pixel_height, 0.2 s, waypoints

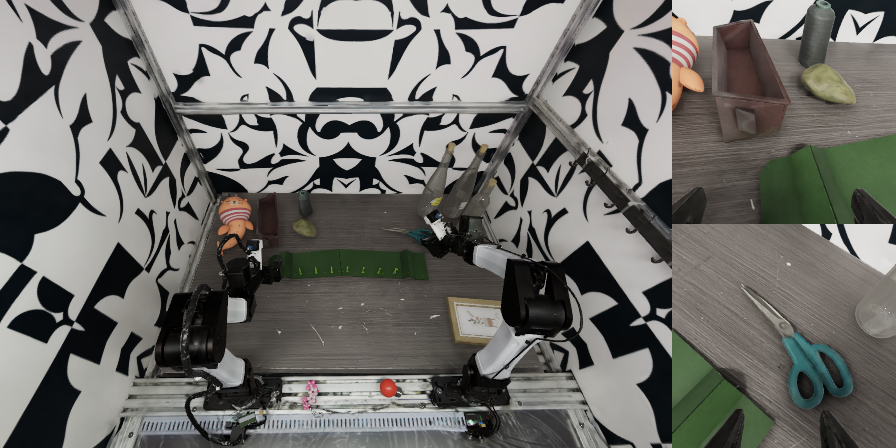R 340 809 582, -35 67 66, 82 -12 56, 47. L -222 821 500, 16 42 89, 99 -9 -13, 90. Camera 905, 1 78 62, 100 -1 0

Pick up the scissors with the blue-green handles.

R425239083488478500499
